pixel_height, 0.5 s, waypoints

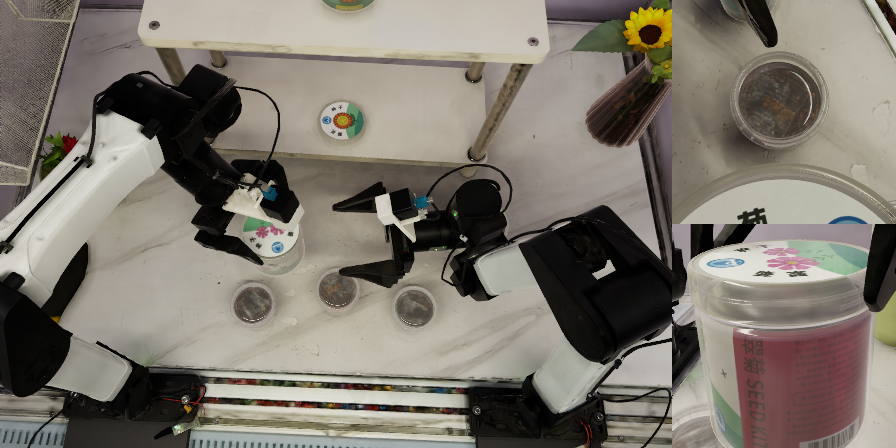R 13 718 258, -100 0 -10, -10 2 100, 91. L -86 669 251, 57 77 -30, -47 0 -88, 82. Camera 868, 0 93 36, 100 0 0

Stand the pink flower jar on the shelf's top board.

R307234147498508498501 L271231199500500500459
